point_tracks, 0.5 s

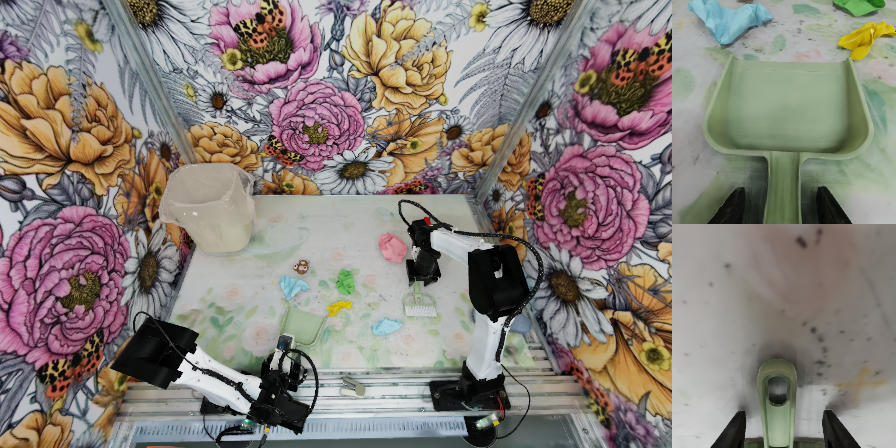R 278 201 963, 0 71 70, 100 1 -2, 46. L -129 373 813, 19 -25 95, 97 20 -14, 47. Camera 884, 0 -64 -77
0: (425.6, 261.3, 0.878)
1: (408.0, 282.9, 0.963)
2: (427.7, 283.3, 0.962)
10: (274.3, 387.6, 0.699)
11: (301.9, 357.2, 0.808)
12: (279.9, 351.1, 0.818)

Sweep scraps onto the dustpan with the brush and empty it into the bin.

0: (424.9, 261.0, 0.878)
1: (414.1, 282.6, 0.964)
2: (420.0, 282.7, 0.963)
10: (275.1, 387.7, 0.700)
11: (295.0, 355.1, 0.812)
12: (288.4, 353.3, 0.815)
